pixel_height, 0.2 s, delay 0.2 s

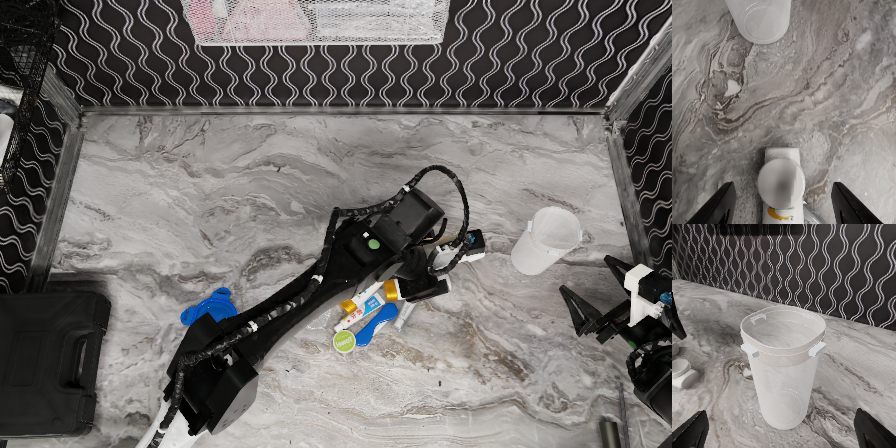R 390 789 260, -52 15 84, 85 1 52, 92. L 157 828 285, 60 80 8, 14 -1 -99, 63. Camera 911, -2 91 41, 100 2 0

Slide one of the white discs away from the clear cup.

R590278122500500500501 L435276047499495507501
